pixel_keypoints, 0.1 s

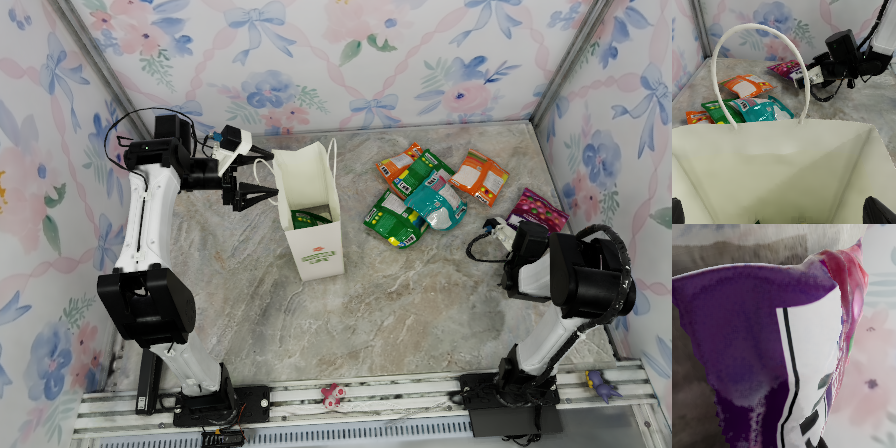R 505 28 1047, 57 -38 73, 24 -77 -59, 25. L -128 -96 792, 96 -3 29, 18 86 -48, 83. Camera 970, -2 -49 -87

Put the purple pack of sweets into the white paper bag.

R688544496695520495703503499 L368426500436457502431396498
